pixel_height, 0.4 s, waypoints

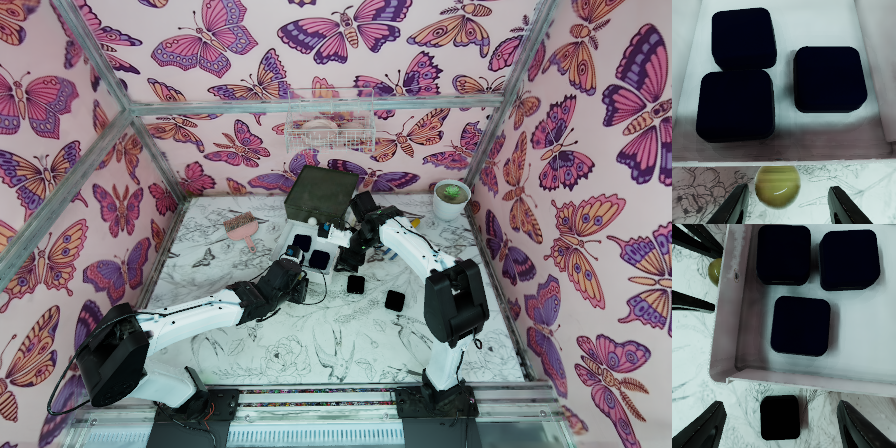R -3 743 474, -53 84 8, 19 2 98, 76. L -131 785 424, 23 71 66, 95 -2 -31, 51. Camera 895, -2 78 63, 100 2 0

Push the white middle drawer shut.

R349263125507496513501 L300269115517498495499
